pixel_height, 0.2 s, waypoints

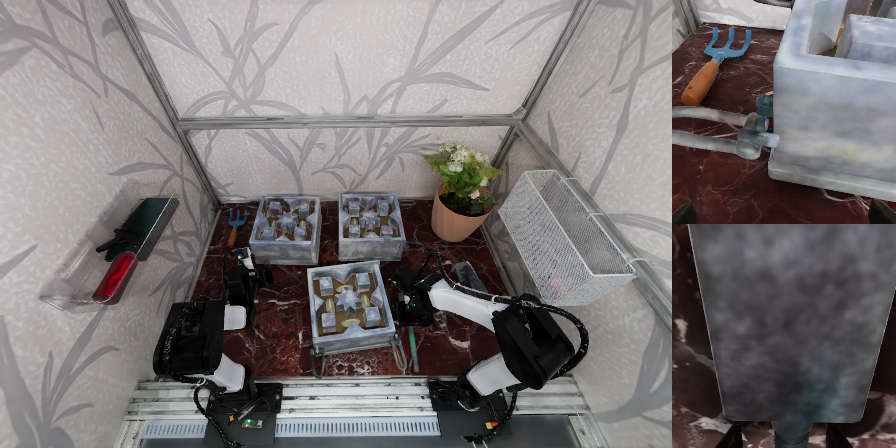R 222 882 312, -2 100 1, 100 2 -2, 43. L -295 824 487, -12 41 90, 99 -5 15, 94. Camera 896, -1 78 63, 100 1 0

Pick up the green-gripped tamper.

R409324009500500500499
